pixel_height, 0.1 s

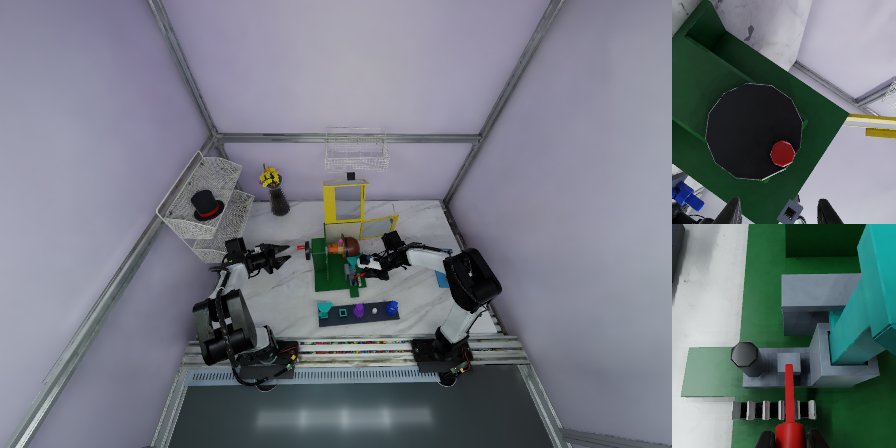R 127 840 403, -72 69 -8, -10 1 100, 14. L -184 724 438, 79 31 53, -6 -82 57, 37. Camera 892, 1 78 62, 100 -1 0

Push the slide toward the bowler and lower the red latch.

R364273061503501471486 L287252169500500500501
